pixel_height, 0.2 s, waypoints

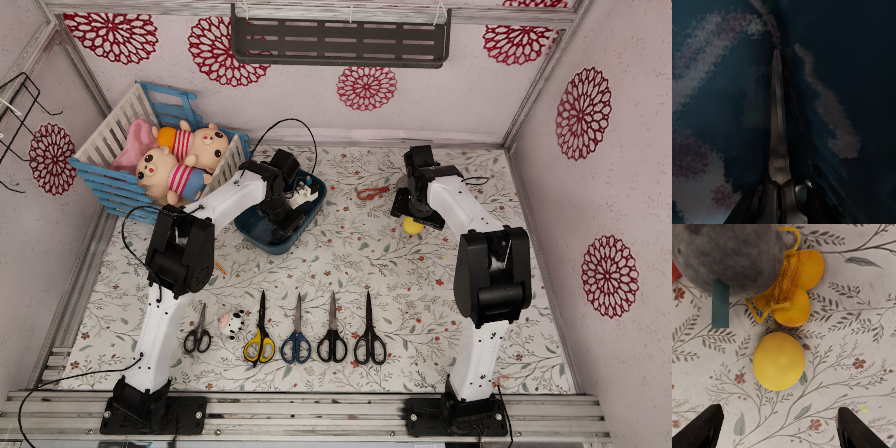R 222 832 551, 11 95 30, 94 0 -34, 79. L -95 897 555, 23 97 7, 68 -11 -72, 30. Camera 918, 2 85 53, 100 -2 0

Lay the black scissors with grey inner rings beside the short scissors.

R418216087500500499501 L291229016501499500501
